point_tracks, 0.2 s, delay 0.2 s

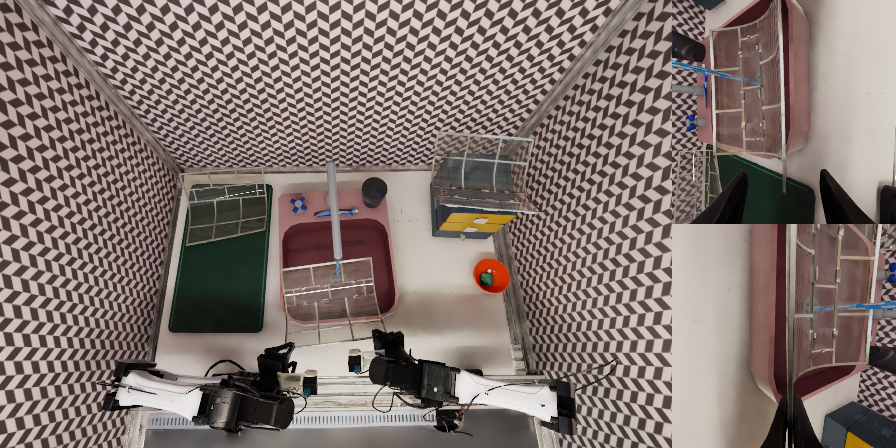R 109 296 933, -36 -28 89, -10 -94 -33, 2. L -113 331 878, 43 -28 86, 6 96 28, 51. Camera 1150, 0 -35 -94
0: (400.0, 362.8, 0.826)
1: (376.8, 337.9, 0.937)
2: (376.4, 331.1, 0.930)
10: (262.1, 388.0, 0.775)
11: (292.6, 367.4, 0.888)
12: (289.9, 343.2, 0.868)

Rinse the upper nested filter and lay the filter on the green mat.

0: (400.1, 362.8, 0.826)
1: (377.1, 337.4, 0.937)
2: (376.7, 331.2, 0.930)
10: (262.2, 387.6, 0.775)
11: (293.1, 366.0, 0.888)
12: (289.8, 342.1, 0.866)
